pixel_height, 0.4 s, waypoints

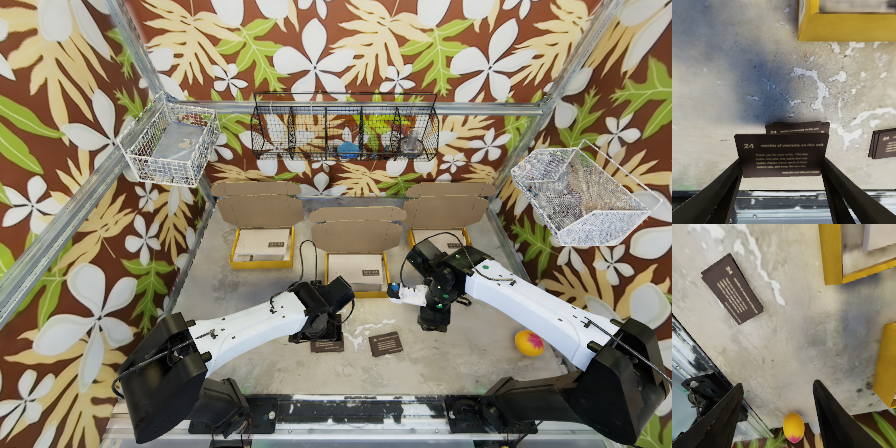R 240 686 259, 1 100 0, 29 0 96, 68. L -49 736 227, 1 99 11, 100 -1 1, 80. Camera 802, 0 77 63, 100 0 0

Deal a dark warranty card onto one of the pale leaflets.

R398317108504542503524 L271293097518500502490
